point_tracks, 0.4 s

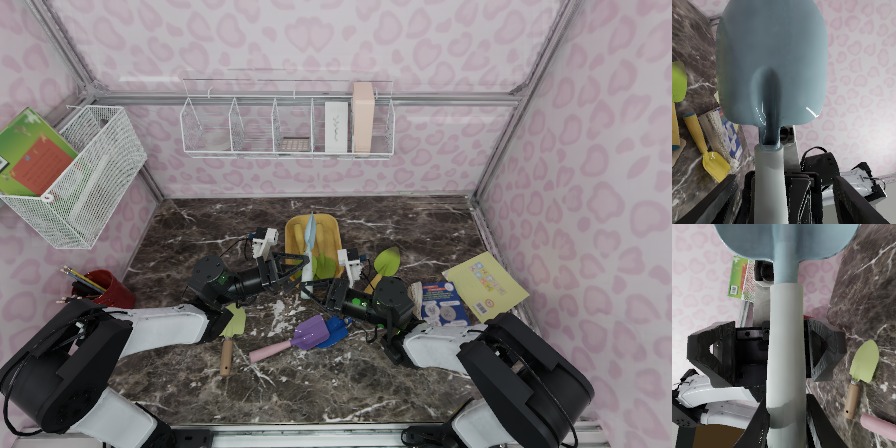R -64 137 654, -95 -26 19, 6 44 90, 24. L -68 91 665, 96 -27 12, 0 -41 -91, 69. Camera 803, 0 -64 -77
0: (360.2, 305.5, 0.631)
1: (304.7, 285.4, 0.634)
2: (307.8, 290.6, 0.674)
10: (250.4, 282.1, 0.650)
11: (302.8, 259.7, 0.624)
12: (306.7, 271.5, 0.705)

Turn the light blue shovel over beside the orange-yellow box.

0: (359.6, 305.6, 0.630)
1: (305.0, 287.0, 0.644)
2: (306.4, 289.3, 0.662)
10: (251.9, 281.6, 0.657)
11: (305.3, 263.8, 0.665)
12: (306.0, 266.5, 0.683)
